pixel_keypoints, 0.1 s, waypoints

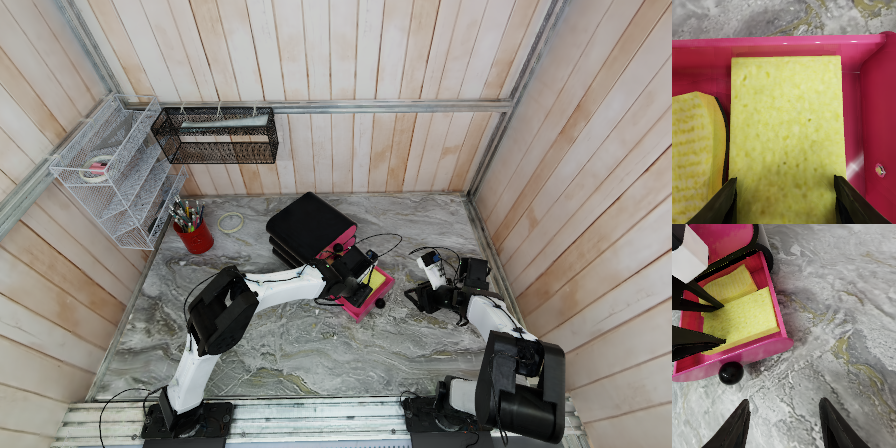R 221 187 876, -54 3 84, 82 -21 53, 54. L 64 192 928, 35 27 89, 73 52 -45, 63. Camera 880, -1 -64 -77

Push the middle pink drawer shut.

R615610500570606503586594497 L508593507530611509511589504
